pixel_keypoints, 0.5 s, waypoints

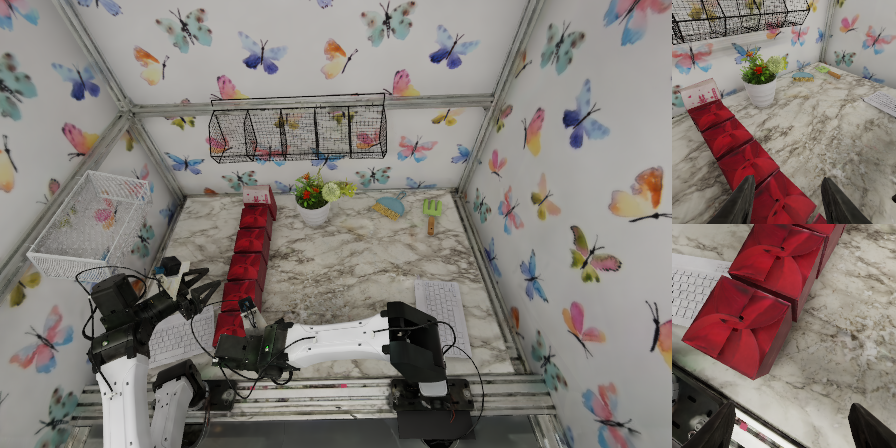R -187 282 745, -32 11 94, 87 -36 34, 81. L -305 132 717, 63 -41 66, 76 49 -42, 50. Camera 893, -3 -63 -78

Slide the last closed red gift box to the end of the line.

R432688497406684495447653499 L322627500383596498364569502
